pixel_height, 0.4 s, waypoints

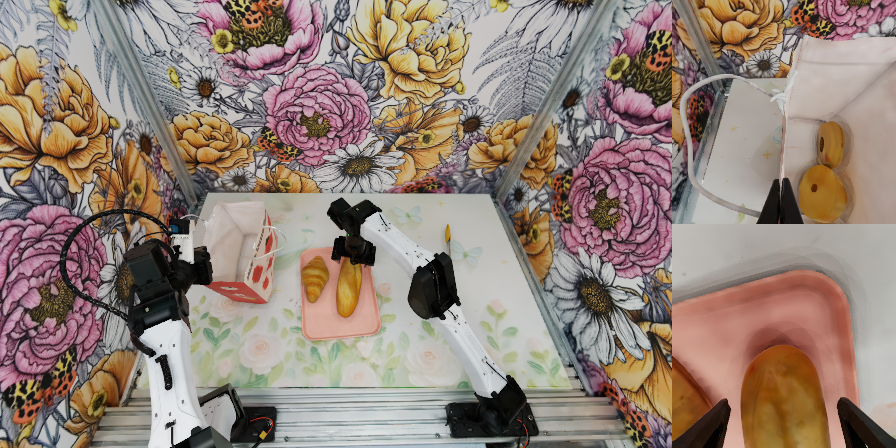R 56 841 561, -3 99 11, 99 4 -16, 79. L -310 624 444, 5 44 90, 100 -2 -5, 2. Camera 888, 0 76 65, 100 -1 0

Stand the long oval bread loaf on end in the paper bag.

R352264035498500502499 L203251264500500500498
